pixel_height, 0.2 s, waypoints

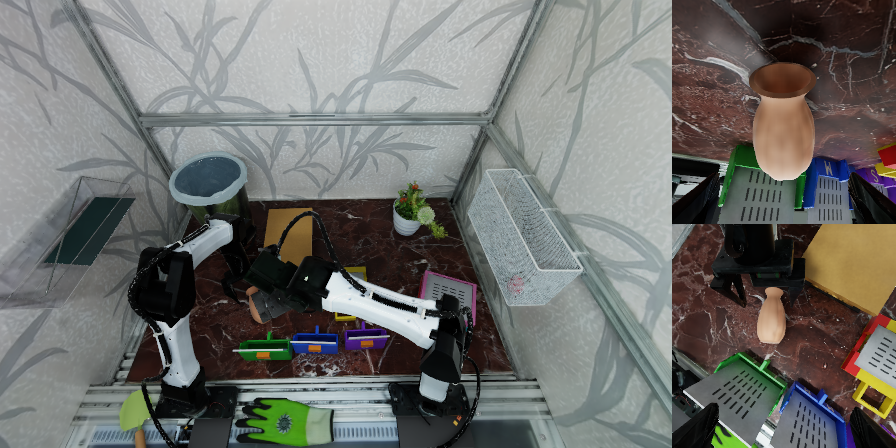R -135 651 309, -35 86 36, 83 11 54, 91. L -257 808 394, 23 90 -37, 85 1 53, 90. Camera 893, 0 77 64, 100 0 0

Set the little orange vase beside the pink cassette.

R293303247500497510501 L255295071502500500501
